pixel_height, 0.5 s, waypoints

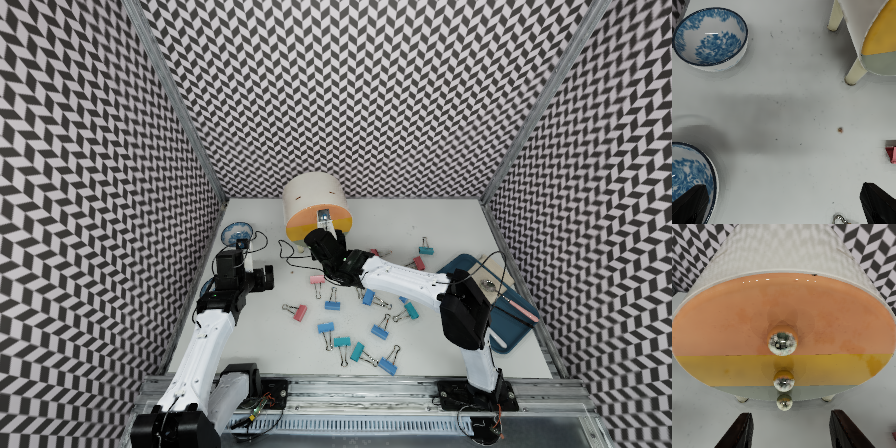R -43 674 504, -18 42 89, 98 -1 20, 48. L -255 726 400, -4 71 71, 100 0 5, 93. Camera 880, -1 78 63, 100 1 0

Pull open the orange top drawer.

R323231202500502500499 L254272154
